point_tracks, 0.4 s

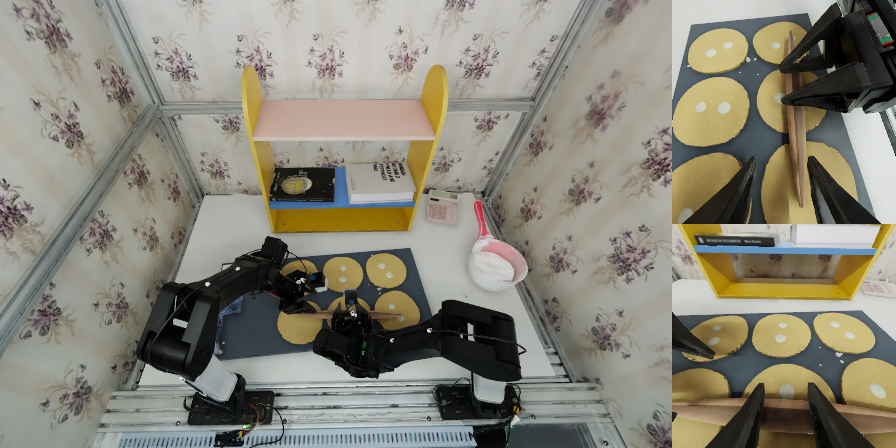R 35 231 860, -5 -45 89, 100 -4 3, 42. L -65 215 861, 68 47 55, -2 77 -63, 50. Camera 874, 1 -65 -76
0: (352.7, 340.2, 0.753)
1: (337.4, 306.9, 0.859)
2: (359.6, 305.8, 0.861)
10: (279.3, 285.1, 0.795)
11: (311.9, 312.6, 0.839)
12: (313.7, 289.2, 0.884)

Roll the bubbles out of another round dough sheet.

0: (356.5, 330.8, 0.808)
1: (341.9, 304.9, 0.920)
2: (362.2, 301.9, 0.919)
10: (279.8, 278.4, 0.819)
11: (312.1, 306.1, 0.859)
12: (314.1, 283.4, 0.905)
